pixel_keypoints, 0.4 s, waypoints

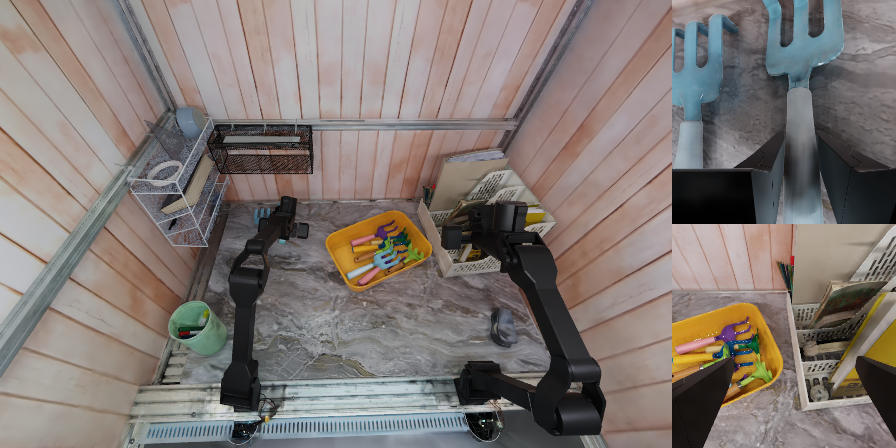R 361 16 760, -3 -22 97, 100 -3 2, 86. L -215 24 1106, -24 8 97, 97 13 23, 17. Camera 892, 0 -63 -77

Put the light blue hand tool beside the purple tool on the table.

R653527500 L449505496455509498441506494
